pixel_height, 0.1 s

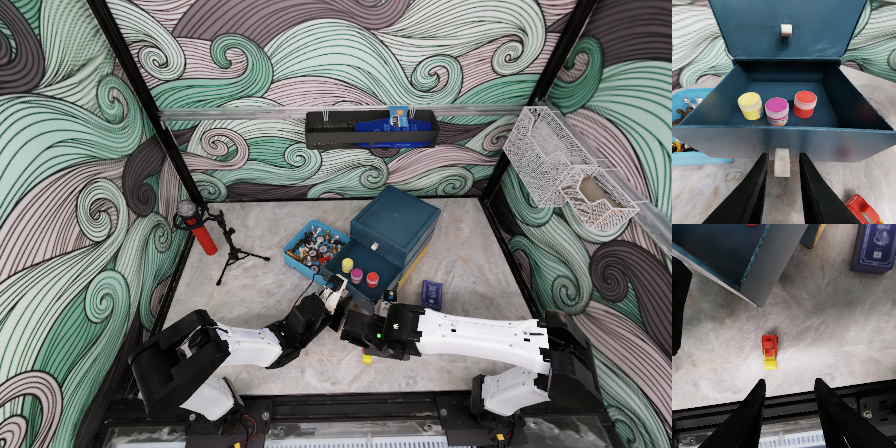R 110 759 270, 4 94 34, 99 1 -14, 50. L 13 763 397, 58 35 73, 78 0 -62, 32. Camera 871, -1 76 65, 100 1 0

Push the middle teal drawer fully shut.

R384342112500500500501 L353284113501502499499
